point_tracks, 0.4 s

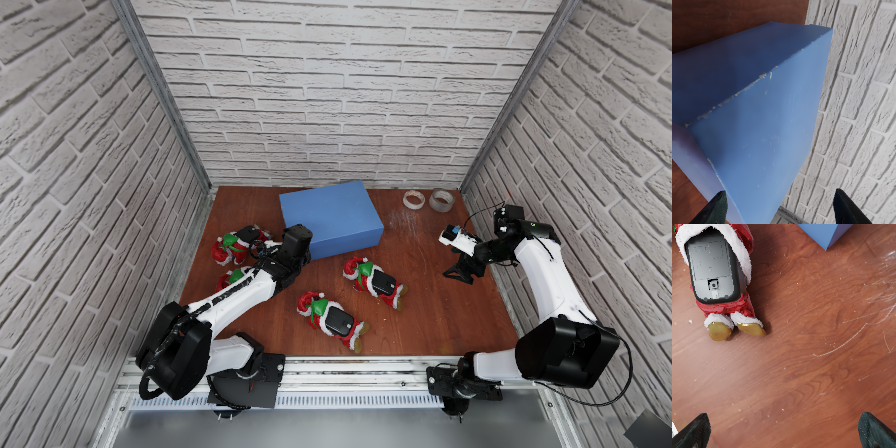R 339 111 793, -47 32 82, 48 -68 55, 92. L -113 39 859, 2 -38 92, -12 -92 -38, 63. Camera 886, 4 -61 -79
0: (490.4, 252.3, 0.694)
1: (446.9, 277.0, 0.762)
2: (456.5, 247.9, 0.823)
10: (294.4, 254.7, 0.748)
11: (298.2, 224.3, 0.843)
12: (302.5, 247.8, 0.874)

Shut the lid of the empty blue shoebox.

0: (490.4, 252.3, 0.694)
1: (446.9, 277.1, 0.762)
2: (456.5, 247.8, 0.823)
10: (289.7, 257.5, 0.687)
11: (292.8, 219.9, 0.778)
12: (299.5, 254.5, 0.820)
